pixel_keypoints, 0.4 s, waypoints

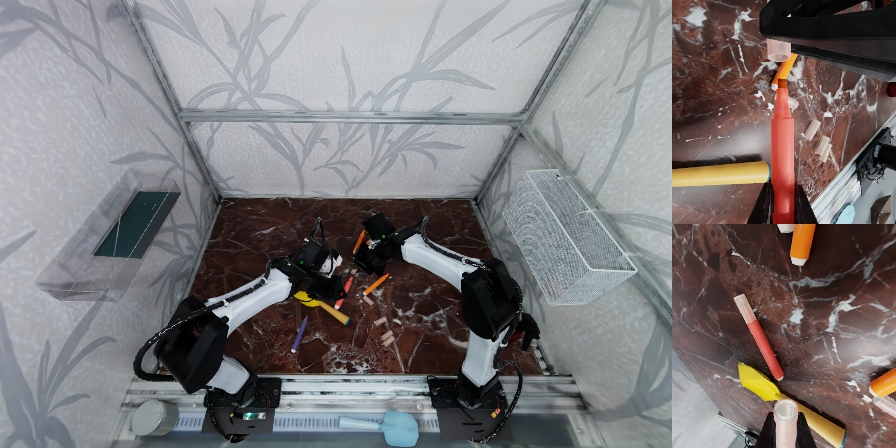R 65 144 895, -50 45 74, 76 63 14, 14. L 16 212 824, 61 42 67, 78 -14 -62, 14. Camera 884, 1 -63 -78

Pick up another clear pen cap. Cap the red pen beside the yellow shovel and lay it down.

R542548495519564499523570496 L479588500508605505503605495
